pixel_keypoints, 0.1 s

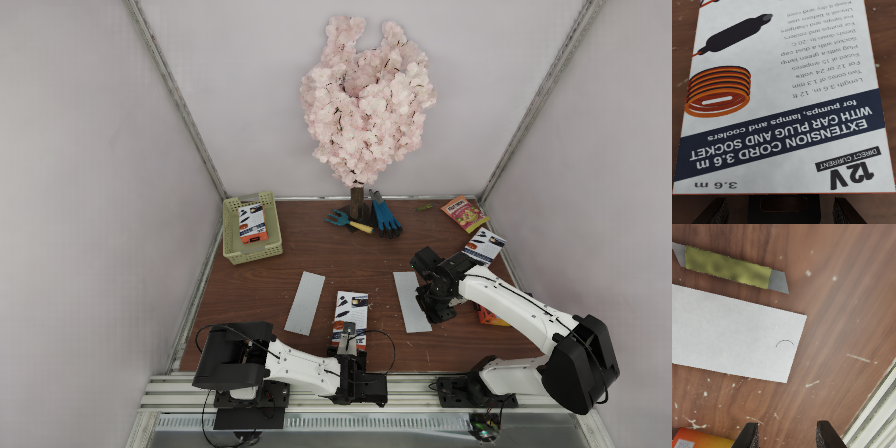R 267 261 784, 3 65 76, 31 72 -62, 35. L 33 371 793, 9 -2 100, 99 11 -9, 59. Camera 887, -2 -64 -77

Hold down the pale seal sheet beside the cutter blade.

R602607500587621500596648500 L509726481527692483496687485
